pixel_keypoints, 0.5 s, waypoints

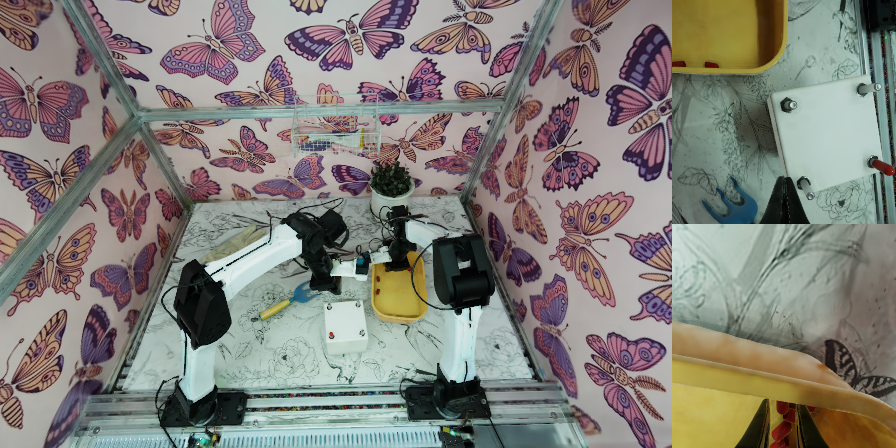R 174 143 984, -16 58 80, -17 -81 56, 20. L 3 181 790, 38 74 56, -12 64 -76, 0. Camera 874, -2 -65 -76

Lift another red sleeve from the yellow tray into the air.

R562540512552573513550561507 L483556500
